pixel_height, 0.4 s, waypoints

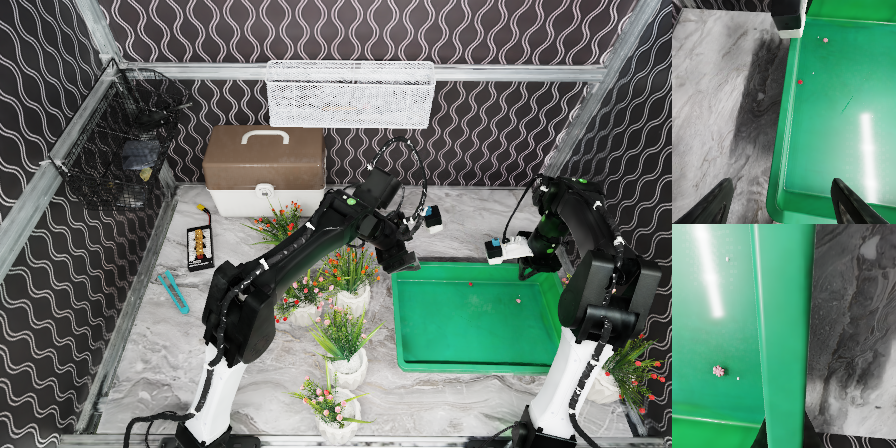R 440 777 489, -8 99 -11, 3 11 99, 11. L 165 688 486, 68 73 10, 10 4 -99, 73. Camera 894, 1 77 63, 100 -1 0

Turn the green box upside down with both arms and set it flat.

R522275130499498503489 L419256202494511502477
